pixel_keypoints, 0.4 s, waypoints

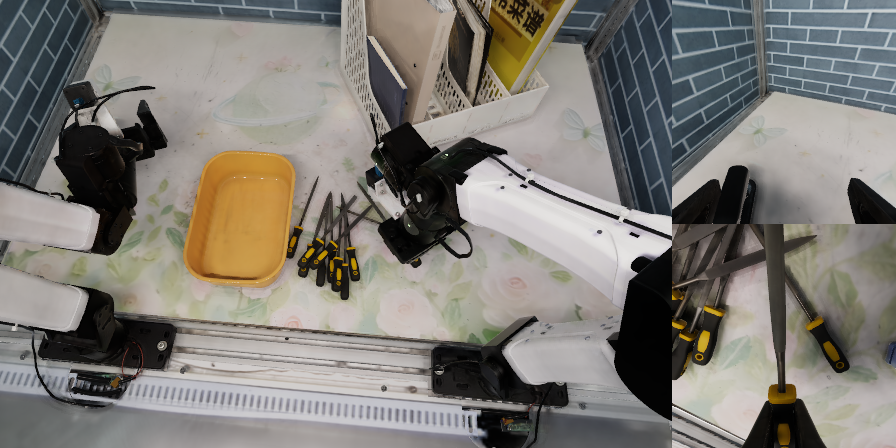R 113 36 695, -7 37 93, 83 -49 26, 14. L -373 -185 729, -28 -79 55, 96 -27 10, 93. Camera 710, 0 -43 -90

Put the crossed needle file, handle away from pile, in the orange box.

R488465446476514459489511451 L284413491319329497252351496
